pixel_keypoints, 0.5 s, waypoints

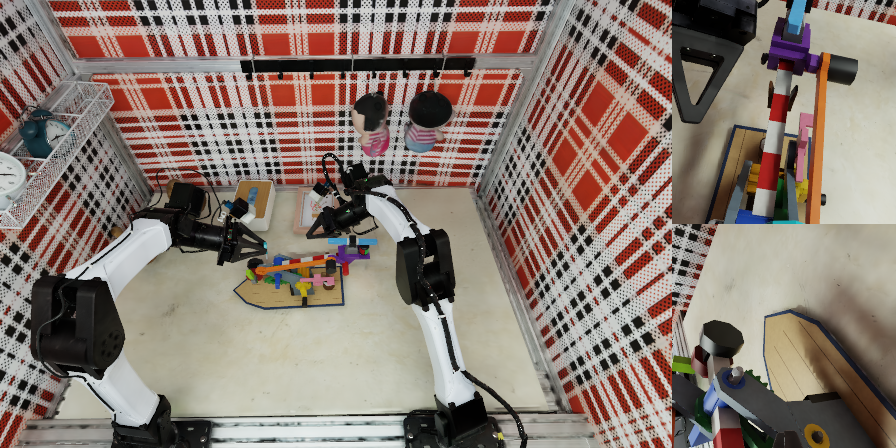R -65 29 931, -83 45 32, 41 11 91, 0. L -174 54 822, 90 22 38, 15 66 -74, 19. Camera 879, -1 -64 -77

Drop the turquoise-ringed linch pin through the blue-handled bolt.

R514485500474516500477517500 L373511500426530504427520486
